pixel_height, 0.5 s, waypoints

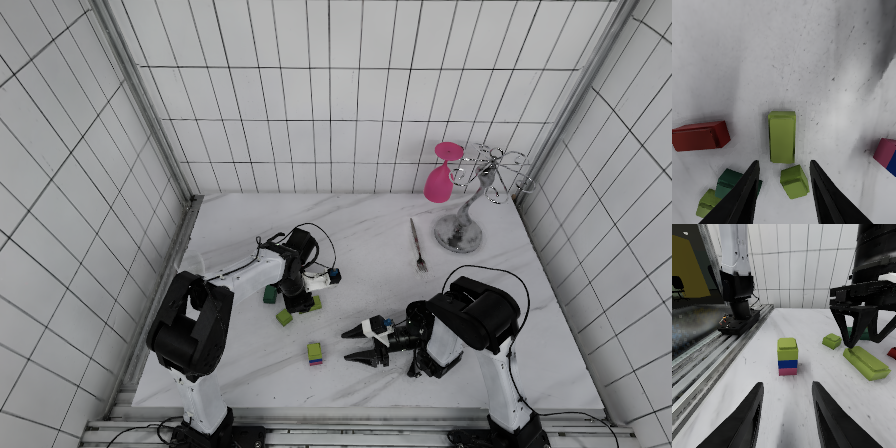R 28 834 319, -99 10 -11, -11 1 99, 50. L -90 838 443, 14 98 11, 30 6 -95, 49. Camera 893, 0 76 64, 100 0 0

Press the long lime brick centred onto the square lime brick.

R349346059500500500499 L306297058502504494501
